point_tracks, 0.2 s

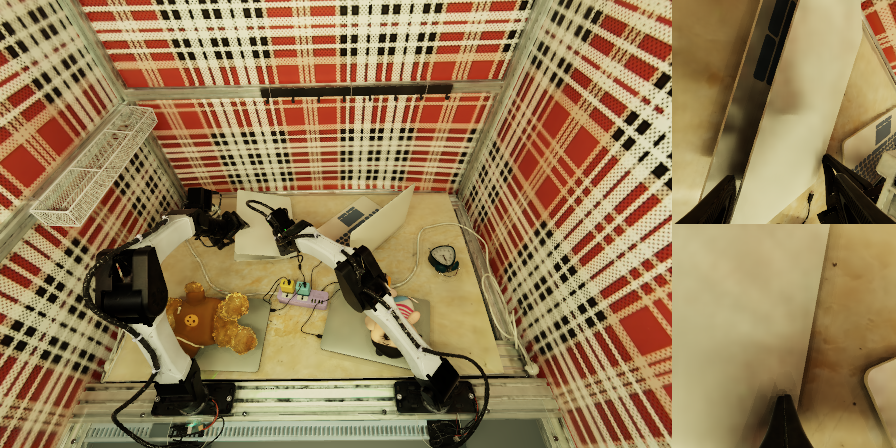R -157 70 1039, -14 13 98, 92 -34 18, 0. L -324 29 964, 33 16 93, 71 -69 -14, 69. Camera 870, -2 -64 -77
0: (292.2, 241.0, 0.921)
1: (289.8, 244.4, 1.037)
2: (295.0, 242.4, 1.041)
10: (212.8, 227.3, 0.852)
11: (248.0, 223.5, 0.958)
12: (230.1, 241.8, 0.970)

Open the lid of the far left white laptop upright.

0: (292.8, 246.4, 0.930)
1: (290.1, 251.6, 1.044)
2: (295.3, 249.6, 1.048)
10: (214.2, 222.9, 0.834)
11: (252.7, 217.7, 0.929)
12: (236.7, 236.2, 0.952)
